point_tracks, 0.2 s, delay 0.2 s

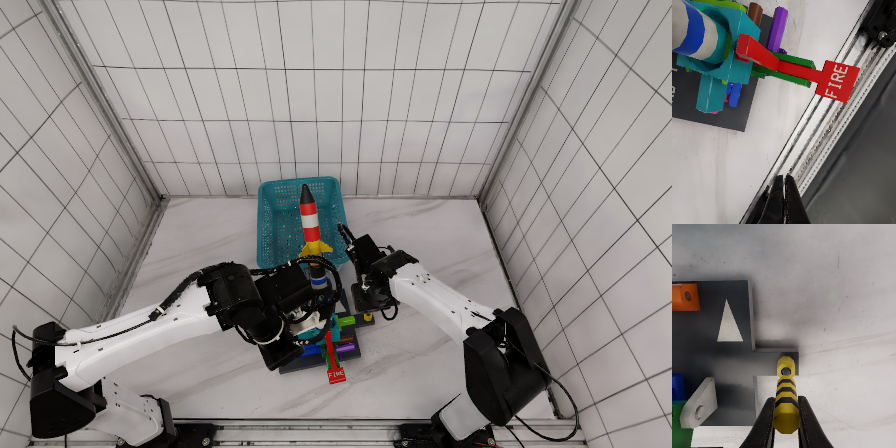R 86 196 856, -5 44 90, 98 -15 13, 15. L -90 258 677, 24 68 69, 48 53 -69, 0. Camera 886, 0 -65 -76
0: (378.3, 290.1, 0.749)
1: (363.7, 304.5, 0.854)
2: (377.5, 302.0, 0.858)
10: (266.9, 326.7, 0.594)
11: (292.2, 360.0, 0.670)
12: (288.2, 351.8, 0.684)

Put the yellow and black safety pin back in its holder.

0: (377.6, 293.0, 0.759)
1: (366.2, 306.5, 0.865)
2: (374.0, 305.0, 0.868)
10: (266.9, 326.6, 0.594)
11: (292.3, 360.0, 0.670)
12: (288.2, 351.8, 0.684)
